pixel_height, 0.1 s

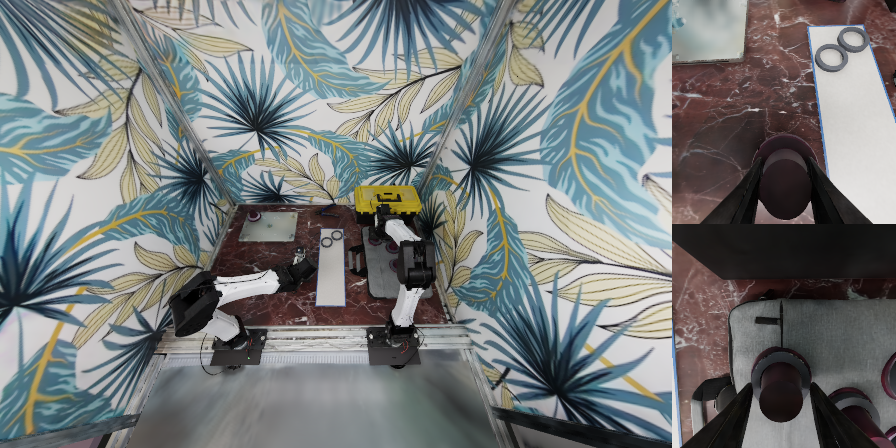R 228 815 559, 1 93 36, 100 -1 -1, 58. L -139 816 375, 2 77 64, 100 0 -3, 44. Camera 888, 1 79 62, 100 -2 0

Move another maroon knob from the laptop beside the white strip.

R378231126504502500501 L303274042502496502456
